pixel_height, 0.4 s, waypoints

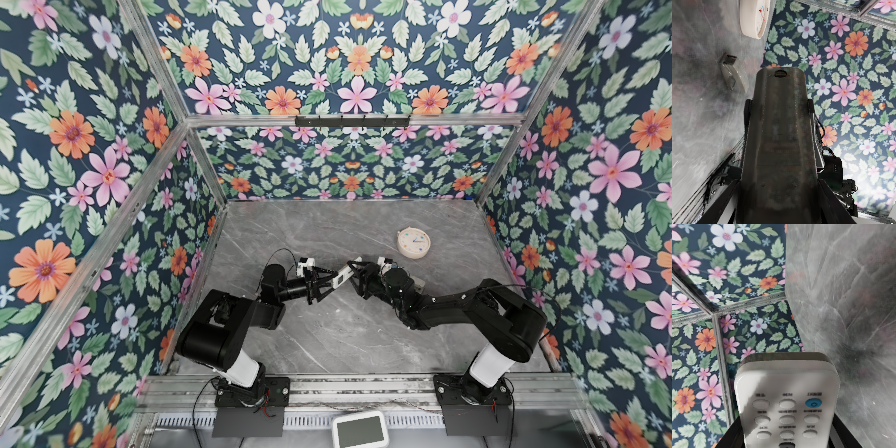R 45 761 440, -73 21 65, 2 96 -28, 49. L -9 749 397, 96 8 27, 0 -96 27, 49. Camera 901, 0 77 64, 100 0 0

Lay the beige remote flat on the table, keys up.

R351269141500501501481 L334280153501500500539
